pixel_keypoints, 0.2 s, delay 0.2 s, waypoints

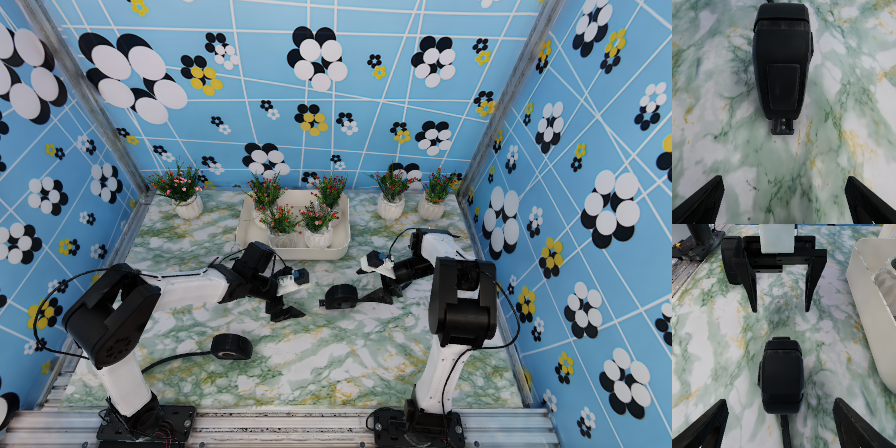R 73 160 858, -87 36 33, -8 -78 62, 76. L -98 205 887, 72 38 58, 9 78 -62, 87. Camera 873, 3 -62 -78

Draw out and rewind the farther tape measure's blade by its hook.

R556582539518625543515581535 L442599528478634539477600511
